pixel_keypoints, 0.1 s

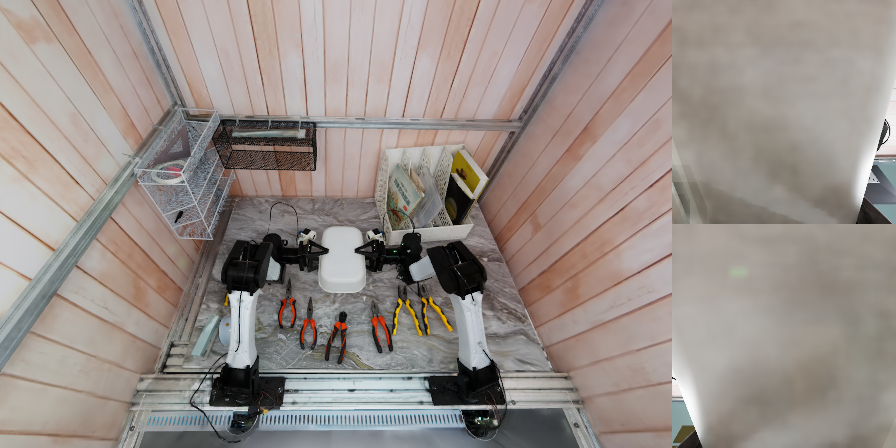R 75 112 953, -100 0 -2, -1 64 77, 65. L -38 115 951, 100 3 -1, 2 -64 -77, 66. Camera 892, 1 -63 -78

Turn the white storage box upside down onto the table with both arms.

R554550506521540513519558503 L454549504488541511488559502
